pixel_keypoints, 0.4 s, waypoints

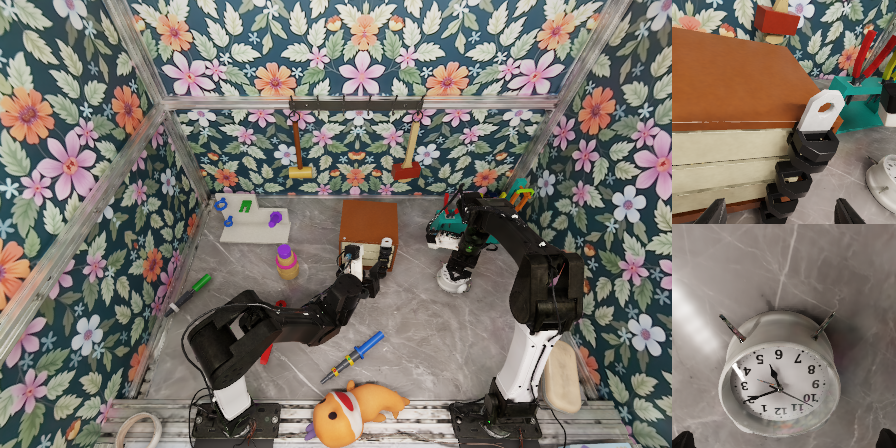R 363 121 932, 1 63 77, 50 -67 55, 92. L 88 109 865, 45 -55 71, 88 12 -46, 56. Camera 889, -1 -64 -77

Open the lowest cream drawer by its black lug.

R635525503615585500627540505 L561639580561584601538588556
